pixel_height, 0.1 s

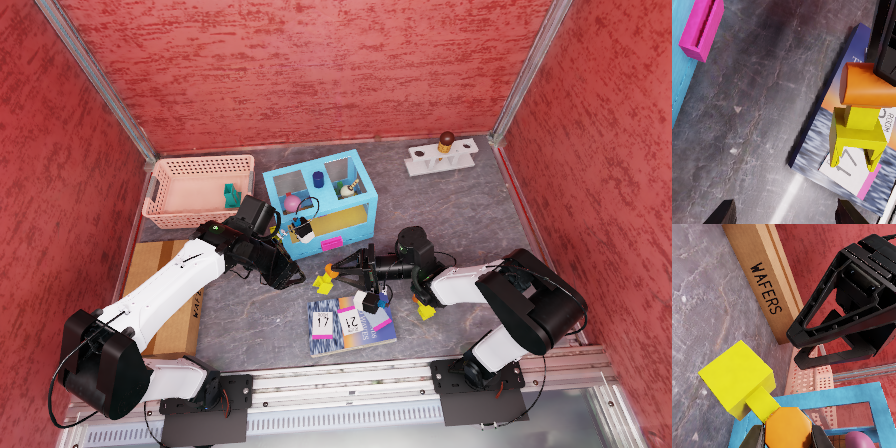R -12 751 336, -99 17 0, -16 -93 34, 21. L -111 750 339, 51 85 10, 56 -24 -79, 49. Camera 887, -2 85 53, 100 2 0

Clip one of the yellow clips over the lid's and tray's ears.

R370268129466524491489 L295269145500502498501
